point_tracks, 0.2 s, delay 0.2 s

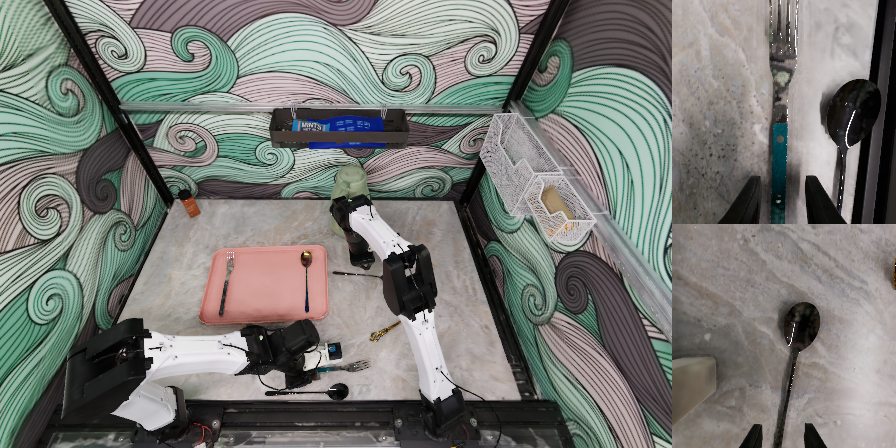R 91 119 956, 26 62 74, 6 75 -66, 32. L -53 372 792, 46 53 71, 15 74 -65, 33. Camera 877, 1 -65 -76
0: (357.6, 240.0, 0.867)
1: (364.6, 255.8, 0.973)
2: (366.7, 270.1, 0.939)
10: (288.2, 359.4, 0.707)
11: (316.2, 381.0, 0.775)
12: (314.1, 359.4, 0.809)

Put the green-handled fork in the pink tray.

0: (357.6, 240.0, 0.867)
1: (364.6, 255.7, 0.973)
2: (366.7, 270.2, 0.938)
10: (296.9, 357.7, 0.721)
11: (325.6, 378.8, 0.786)
12: (323.7, 357.1, 0.821)
